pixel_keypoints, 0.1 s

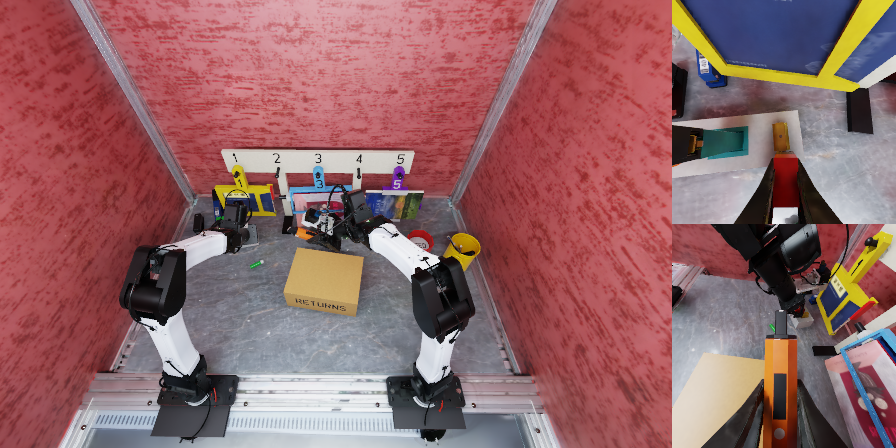R -73 37 843, -84 18 52, 11 -87 47, 28. L -321 36 1006, -9 -2 100, 99 -10 8, 20. Camera 881, 0 -63 -77

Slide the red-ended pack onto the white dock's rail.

R510508500476523508476514492 L403518500414515500408516501
